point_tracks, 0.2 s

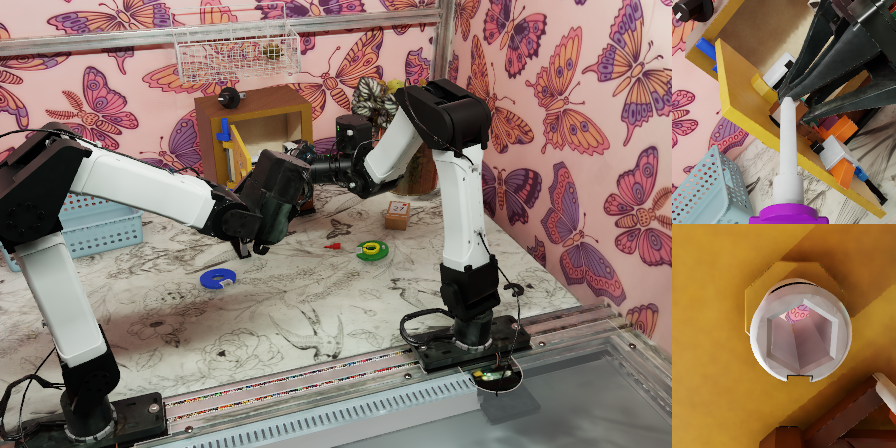R -138 -98 1162, -99 7 -9, 1 84 54, 21. L -129 -57 1038, -18 -31 93, 73 60 34, 28. Camera 715, 0 -86 -51
0: (326.3, 169.2, 1.173)
1: (263.4, 163.2, 1.151)
2: (264.9, 182.3, 1.173)
10: (265.4, 211.6, 0.926)
11: (271.1, 199.5, 1.046)
12: (249.8, 182.4, 1.029)

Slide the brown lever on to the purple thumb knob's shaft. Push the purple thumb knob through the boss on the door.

0: (325.8, 170.1, 1.174)
1: (263.3, 168.4, 1.158)
2: (264.0, 177.6, 1.168)
10: (265.4, 211.5, 0.926)
11: (265.0, 194.5, 1.041)
12: (256.0, 187.3, 1.034)
